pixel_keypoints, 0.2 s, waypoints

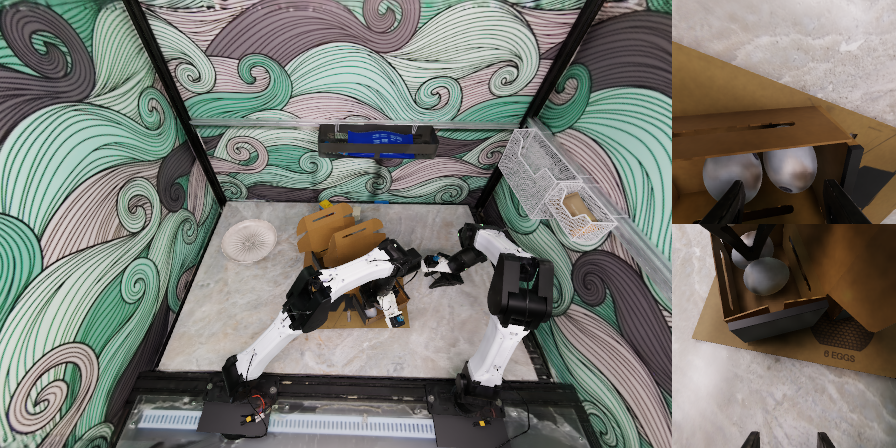R 311 187 906, -55 59 59, -15 -77 62, 39. L 118 250 861, -13 70 70, -90 21 -38, 53. Camera 882, -1 -65 -76

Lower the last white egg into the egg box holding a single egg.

R623557500598598496589570503 L546590513527626511544617508
